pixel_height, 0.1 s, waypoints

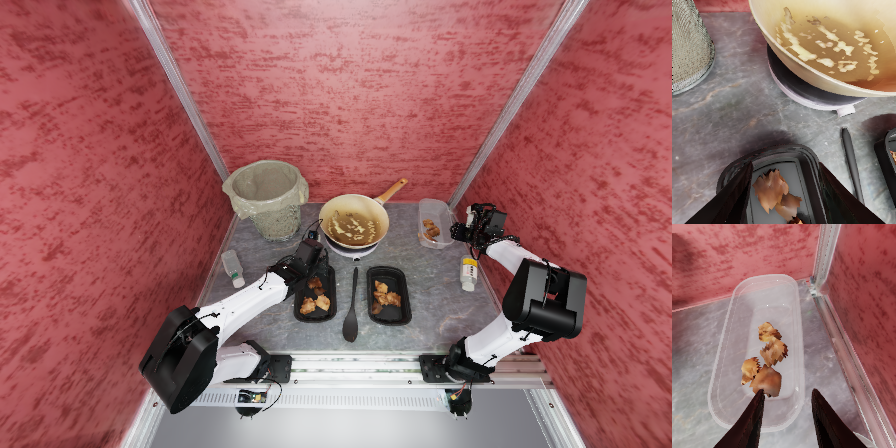R 506 660 514, 8 65 75, 98 10 -19, 39. L -61 668 376, 20 72 66, 98 -10 -19, 55. Camera 798, 1 77 63, 100 -1 0

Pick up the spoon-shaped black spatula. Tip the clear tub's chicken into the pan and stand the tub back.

R460226118460495516494 L342280102448496519482
